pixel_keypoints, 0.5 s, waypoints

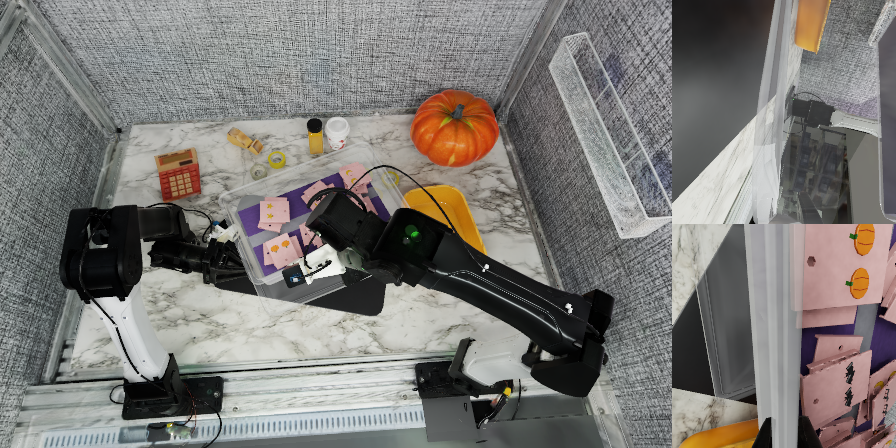R -2 43 704, -32 2 95, -36 -93 -10, 11. L -199 101 867, 97 23 13, 24 -57 -78, 16. Camera 889, 0 -48 -88

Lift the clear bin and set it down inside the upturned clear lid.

R524540500501543499497528501 L359550501413563504411575510
